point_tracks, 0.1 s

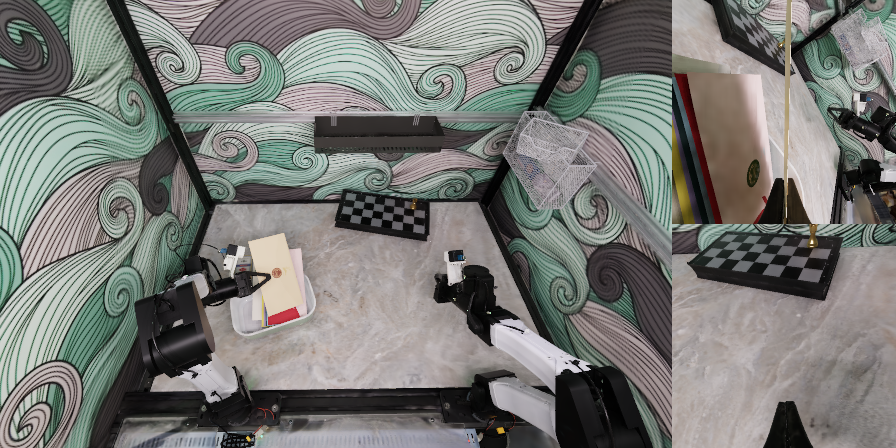R 304 159 898, -21 -26 94, 98 -5 20, 0. L -200 154 866, 87 -19 46, 43 -18 -88, 2. Camera 890, 0 -66 -75
0: (462.3, 296.8, 0.785)
1: (435.0, 277.6, 0.896)
2: (441.1, 277.0, 0.900)
10: (222.9, 289.5, 0.811)
11: (267.2, 277.4, 0.856)
12: (265.5, 277.5, 0.875)

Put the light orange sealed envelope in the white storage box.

0: (469.2, 285.5, 0.773)
1: (444.9, 260.1, 0.879)
2: (451.5, 259.3, 0.880)
10: (224.7, 294.5, 0.819)
11: (268.3, 281.9, 0.864)
12: (266.9, 282.1, 0.882)
